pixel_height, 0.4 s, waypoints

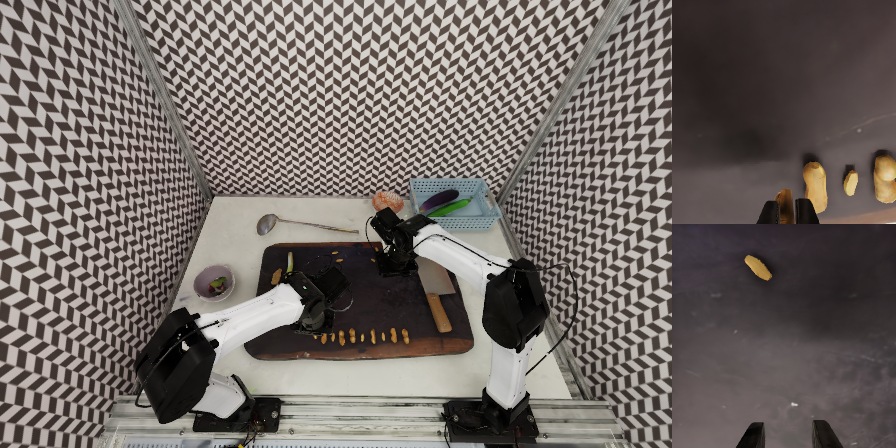R 161 764 444, -4 99 14, 99 2 14, 27. L -48 786 293, 3 99 12, 99 -2 -12, 9. Camera 865, 1 77 63, 100 -1 0

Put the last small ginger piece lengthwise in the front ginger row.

R385258095504494499501 L313330071506483502491
